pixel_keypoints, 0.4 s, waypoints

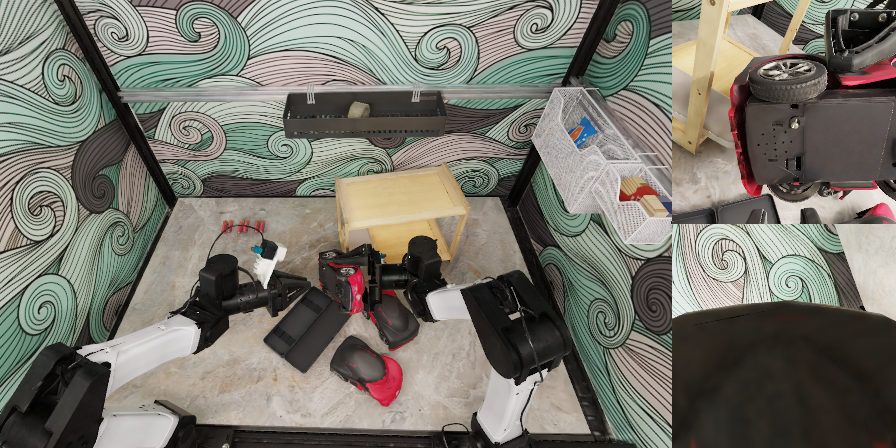R 10 119 782, -100 4 5, 5 93 37, 84. L -73 132 786, 89 -14 44, 46 32 -83, 18. Camera 859, -4 -66 -75

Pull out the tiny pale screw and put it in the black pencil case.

R559579500503553503506607497 L420599495477582493471573487
